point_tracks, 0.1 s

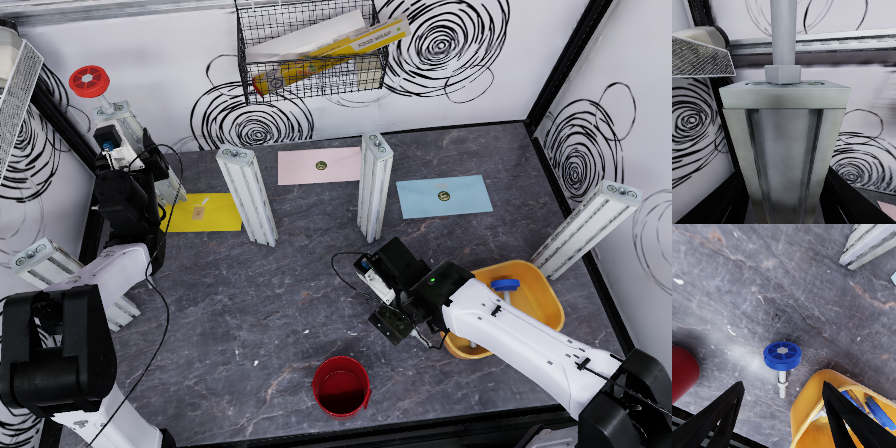R 119 160 792, -7 26 96, 68 -69 24, 80. L -390 -161 787, -32 -86 41, 95 -29 13, 61. Camera 865, -1 -50 -87
0: (413.9, 302.8, 0.677)
1: (381.0, 327.4, 0.780)
2: (415.0, 288.6, 0.804)
10: (138.0, 191.1, 0.739)
11: (151.4, 133.3, 0.793)
12: (108.3, 144.6, 0.782)

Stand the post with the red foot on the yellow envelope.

0: (413.9, 302.8, 0.677)
1: (381.0, 327.3, 0.780)
2: (415.0, 288.7, 0.804)
10: (140.2, 196.5, 0.754)
11: (145.9, 141.0, 0.806)
12: (115.1, 149.5, 0.797)
